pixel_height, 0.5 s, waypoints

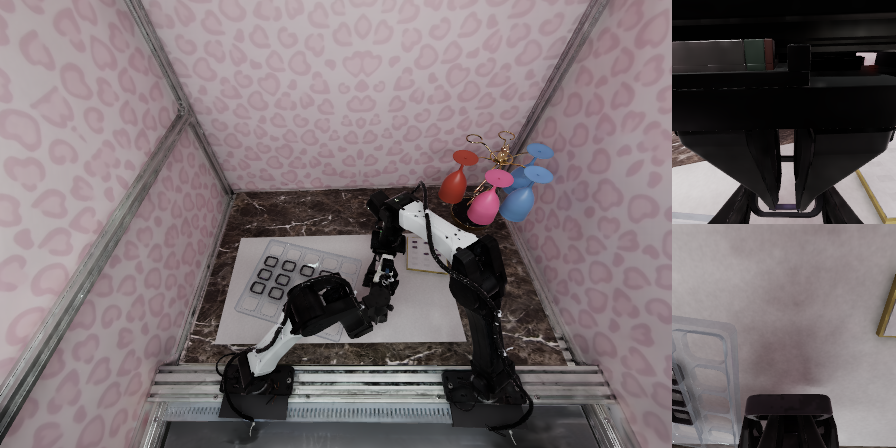R 112 789 461, -11 99 -4, 98 10 -17, 12. L 109 794 454, 18 2 98, 98 12 -18, 47. Camera 887, -4 79 61, 100 5 0

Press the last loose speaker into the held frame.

R382258081498500498488 L382260094500500499456
